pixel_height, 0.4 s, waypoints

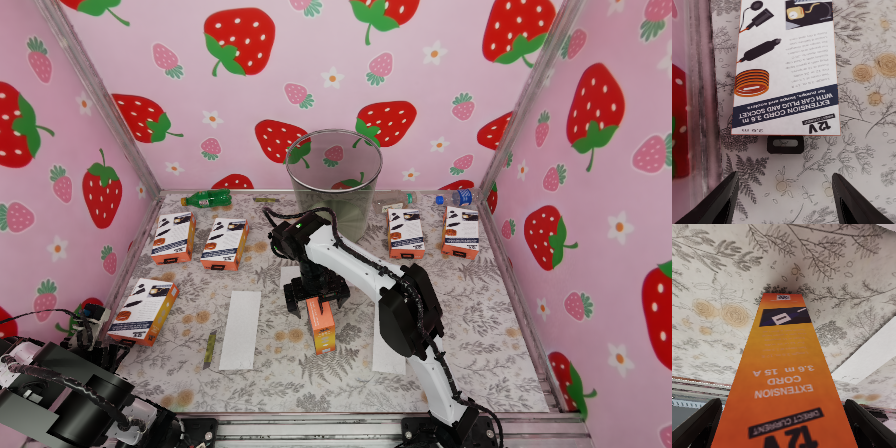R -40 752 359, 6 98 -20, 96 0 26, 94. L -533 809 284, 9 82 56, 99 0 -16, 72. Camera 885, 0 77 63, 100 0 0

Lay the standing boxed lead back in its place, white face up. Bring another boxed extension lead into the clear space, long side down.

R319299172524505508501 L110349077500500500501
